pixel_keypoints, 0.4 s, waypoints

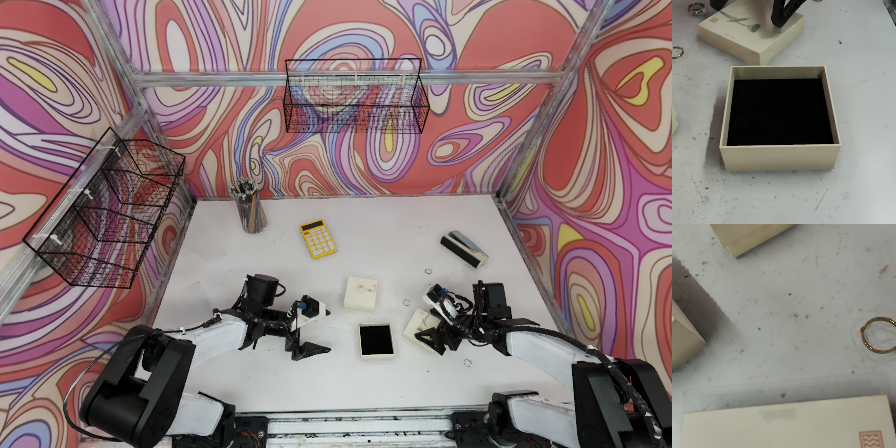R 239 262 837, -63 18 75, 61 -48 63, 91. L -27 260 778, 91 25 31, 2 75 -66, 90. Camera 845, -1 -66 -75

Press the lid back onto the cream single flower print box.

R630658510578684499596636510 L441648499489696496489626502
